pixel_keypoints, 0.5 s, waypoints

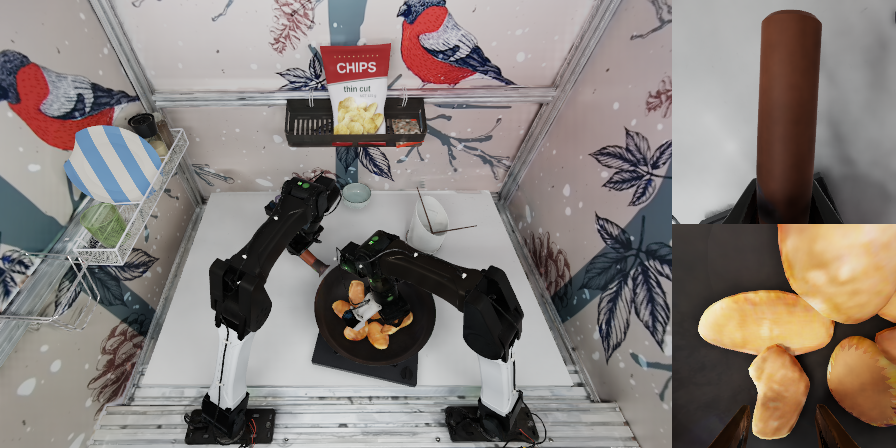R 142 235 812, 27 73 63, -38 -52 76, 45. L -108 61 866, -28 46 84, 59 -61 53, 31. Camera 884, -1 -64 -77

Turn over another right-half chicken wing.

R548602500565659496551627504 L469504500466526497455541502
